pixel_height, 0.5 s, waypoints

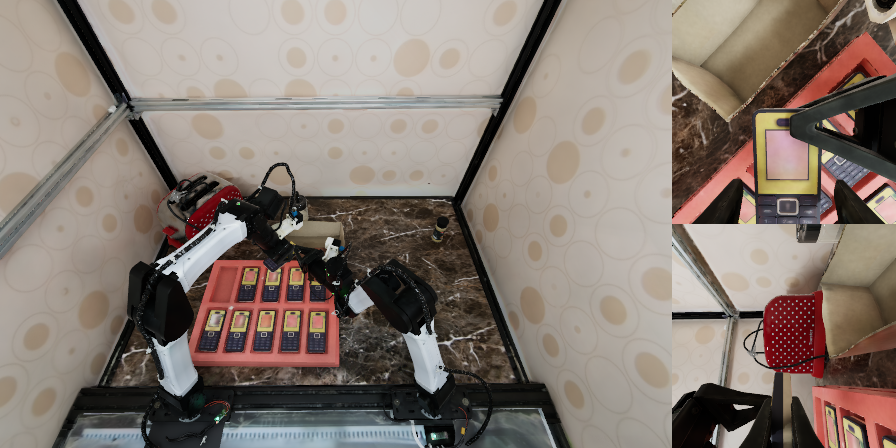R -116 752 523, -71 1 70, 1 100 -1, 14. L -160 728 500, 21 95 22, 71 0 -70, 64. Camera 885, 0 77 64, 100 0 0

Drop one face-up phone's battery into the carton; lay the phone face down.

R298250137501500501486 L271240217500499501501
